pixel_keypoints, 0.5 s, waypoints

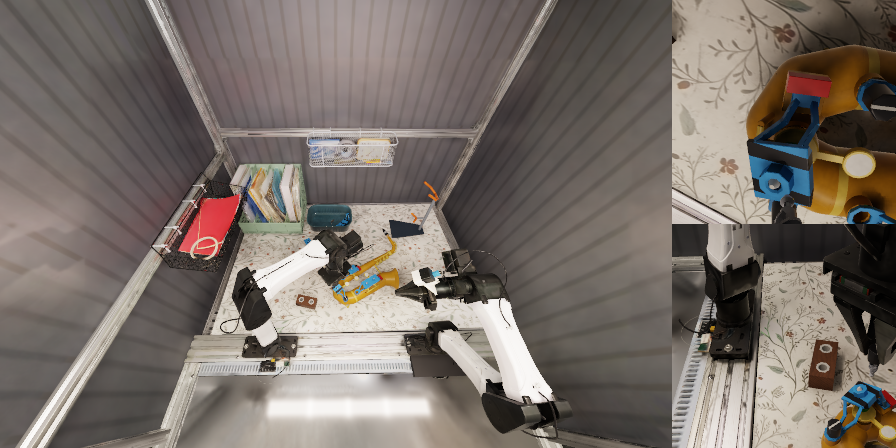R 192 206 602, -96 19 22, 0 -76 65, 0. L 0 205 752, 4 61 79, 76 -53 37, 14. Camera 897, -1 -63 -77

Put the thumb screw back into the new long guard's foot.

R606595500 L523568514522586508519592512
